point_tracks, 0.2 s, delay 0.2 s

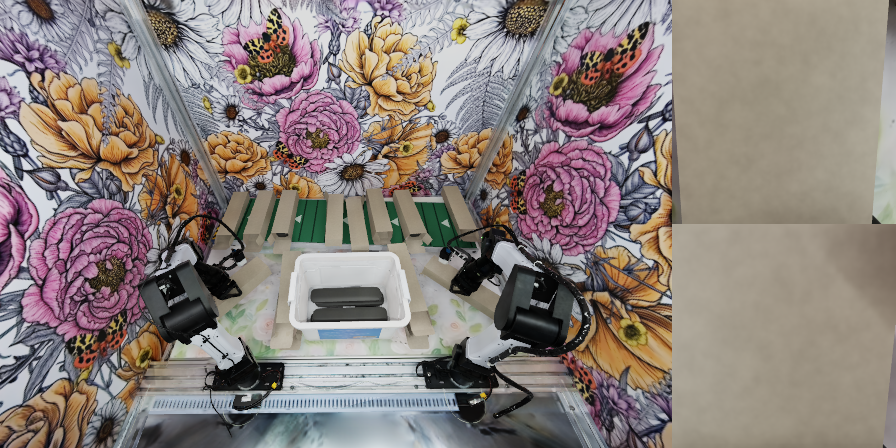R 412 200 874, -19 53 83, 69 -53 50, 70. L -348 216 872, 38 51 77, 71 38 -60, 69. Camera 853, -3 -67 -74
0: (480.9, 269.4, 0.775)
1: (451.5, 291.9, 0.851)
2: (463.6, 274.6, 0.896)
10: (205.8, 275.0, 0.780)
11: (239.4, 295.1, 0.845)
12: (227.0, 281.1, 0.899)

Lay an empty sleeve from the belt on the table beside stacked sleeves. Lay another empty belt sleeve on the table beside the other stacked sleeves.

0: (460.8, 267.5, 0.782)
1: (431.7, 280.2, 0.882)
2: (454.7, 276.8, 0.894)
10: (220.7, 275.3, 0.759)
11: (255.4, 278.5, 0.860)
12: (233.5, 278.4, 0.880)
